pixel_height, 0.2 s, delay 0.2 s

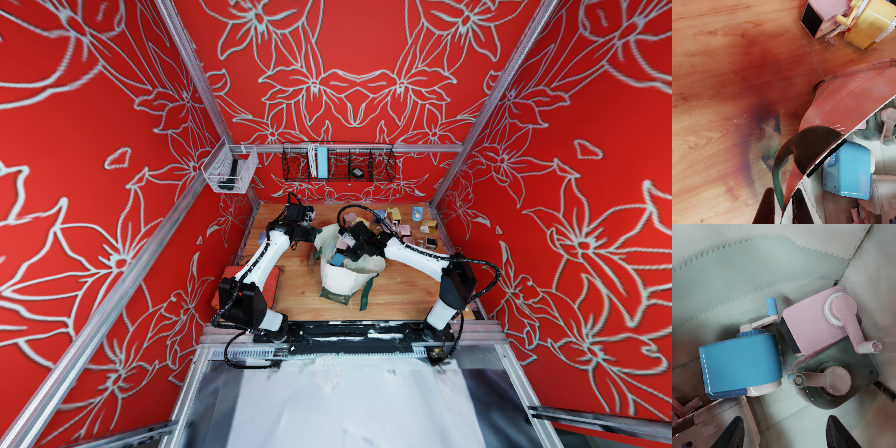R 71 743 459, -34 85 41, 67 -8 74, 49. L -104 681 502, 29 81 50, 94 -14 -32, 10. Camera 879, 0 77 64, 100 -1 0

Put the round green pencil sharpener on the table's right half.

R348251118500500501501 L312234199501499501490
